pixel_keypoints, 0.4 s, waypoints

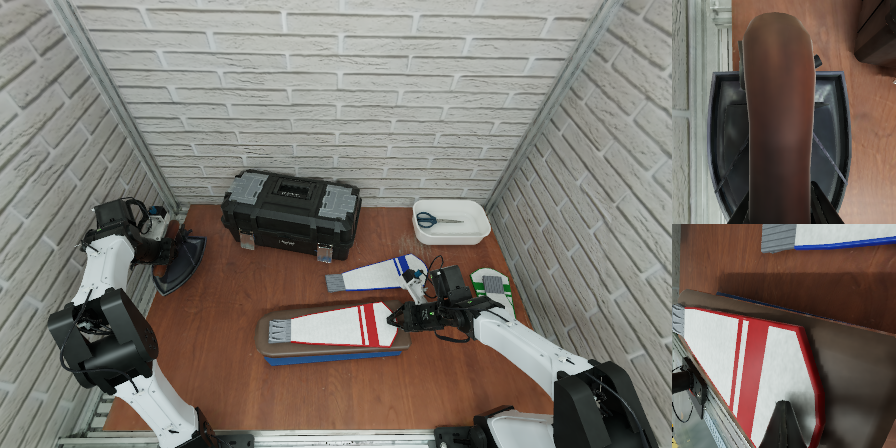R 143 246 793, -72 31 62, 69 24 68, 0. L -463 82 856, 1 19 98, 100 2 -1, 27. Camera 864, 2 -63 -78

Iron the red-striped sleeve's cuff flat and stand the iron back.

R597637505553647507558647506 L308537507337544506330544505
